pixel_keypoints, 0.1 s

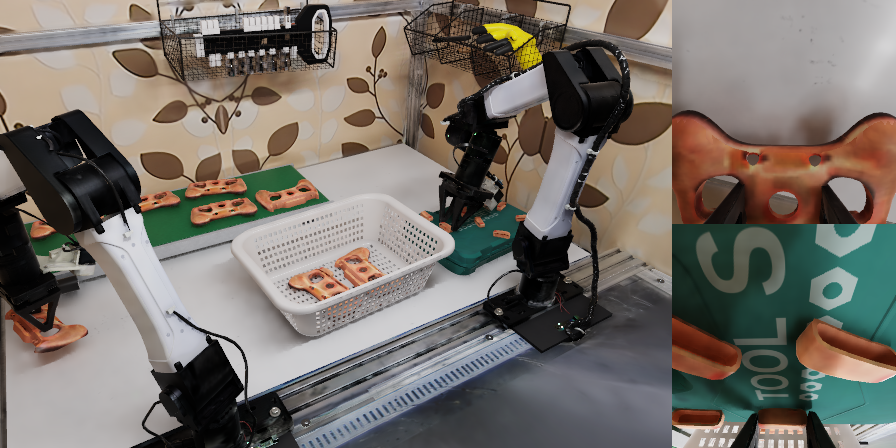R 236 -6 1081, -33 89 31, 51 44 -74, 30. L -485 153 854, 2 85 53, 76 33 -57, 42. Camera 634, -1 -85 -52

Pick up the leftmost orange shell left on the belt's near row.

R637416500610493490616498510 L178559496207652511203642484
